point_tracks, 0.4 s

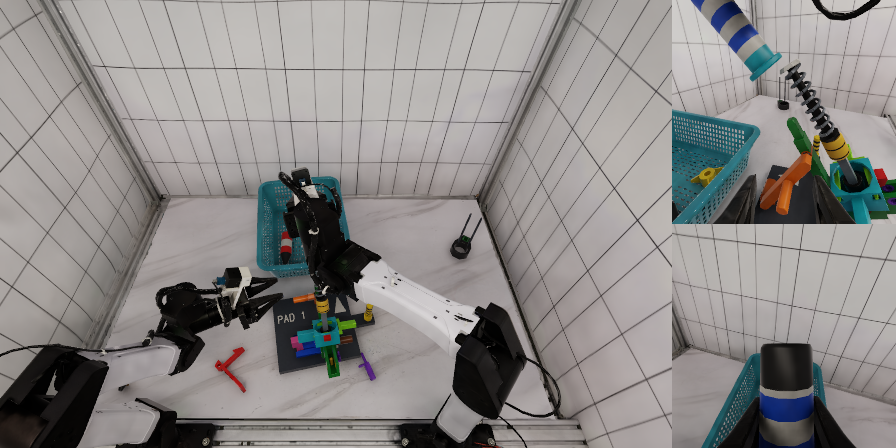R -68 -62 746, -23 -64 73, 96 -25 8, 34. L -138 147 776, 91 -31 29, 42 68 -60, 38. Camera 886, 0 -65 -76
0: (314.8, 232.1, 0.658)
1: (292.4, 198.4, 0.744)
2: (316.7, 192.2, 0.748)
10: (220.9, 309.8, 0.742)
11: (278.6, 300.0, 0.758)
12: (270.5, 279.4, 0.793)

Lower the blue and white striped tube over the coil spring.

0: (318.3, 237.1, 0.633)
1: (298.0, 195.3, 0.710)
2: (318.4, 192.1, 0.715)
10: (220.8, 309.8, 0.741)
11: (278.6, 299.9, 0.759)
12: (270.5, 279.5, 0.793)
